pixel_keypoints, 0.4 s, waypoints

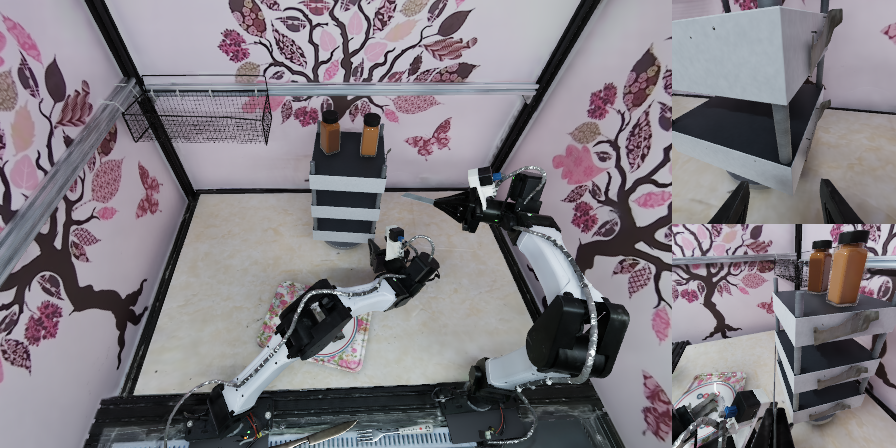R 252 -49 737, -96 -17 20, 26 -73 63, 2. L 129 51 908, -33 -65 68, 94 -19 28, 50. Camera 870, 2 -63 -78

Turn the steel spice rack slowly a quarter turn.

R656482500603472503603466497 L558555515548506505530514509
